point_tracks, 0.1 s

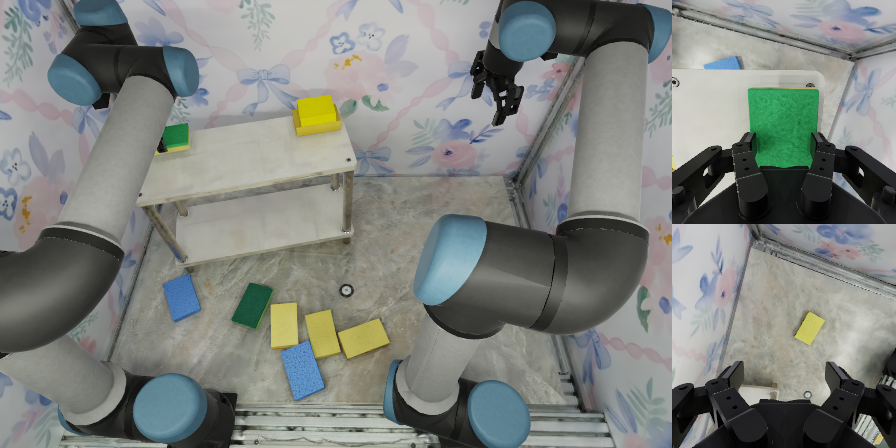R 321 -246 872, 3 56 83, 29 78 -55, 85. L -399 -198 934, 2 57 82, -22 -80 56, 52. Camera 1034, -2 -57 -82
0: (504.0, 58.0, 0.773)
1: (474.6, 93.6, 0.901)
2: (498.9, 124.5, 0.844)
10: (139.5, 93.6, 0.835)
11: (161.8, 126.9, 0.954)
12: (161.1, 148.3, 0.914)

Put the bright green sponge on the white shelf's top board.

0: (504.0, 58.0, 0.773)
1: (474.5, 93.6, 0.901)
2: (498.9, 124.6, 0.844)
10: (141.0, 96.7, 0.841)
11: (162.9, 130.9, 0.957)
12: (162.4, 149.0, 0.923)
